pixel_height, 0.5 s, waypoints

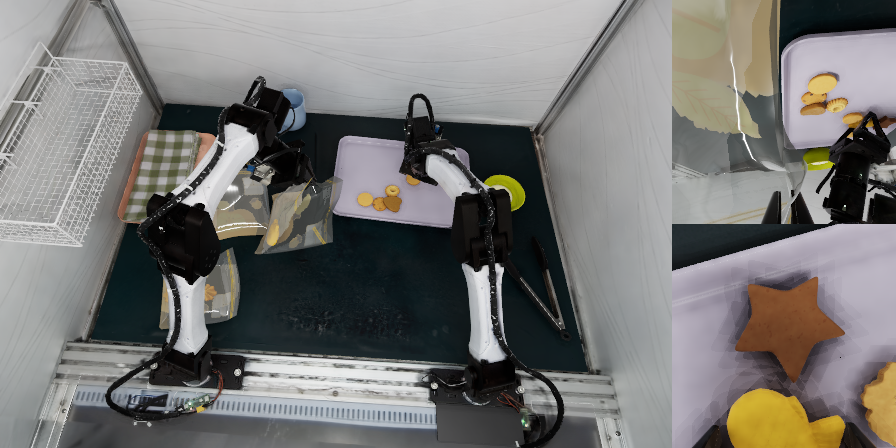R 260 942 667, 21 87 45, 91 -2 -40, 62. L -43 784 522, 57 82 0, 15 -10 98, 5. Camera 961, 2 88 47, 100 -2 0

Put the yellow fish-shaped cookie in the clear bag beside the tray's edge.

R421169016503498501494 L321189142499500538495
